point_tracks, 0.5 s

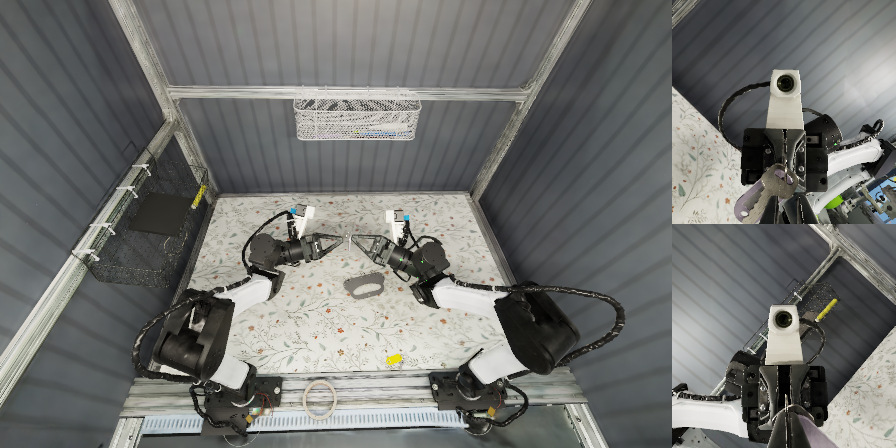R 53 38 714, -91 -41 0, 2 -5 100, 1. L 5 43 714, 97 -23 -2, -1 5 -100, 13. Camera 876, 1 -63 -78
0: (398.4, 257.5, 0.714)
1: (356.7, 238.9, 0.704)
2: (356.3, 238.1, 0.725)
10: (293.2, 251.0, 0.717)
11: (337.8, 241.2, 0.698)
12: (337.9, 239.9, 0.730)

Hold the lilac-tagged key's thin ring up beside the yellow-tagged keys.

0: (398.2, 257.7, 0.714)
1: (356.5, 239.0, 0.704)
2: (356.1, 238.2, 0.724)
10: (294.4, 249.7, 0.720)
11: (338.8, 239.4, 0.703)
12: (338.7, 238.3, 0.735)
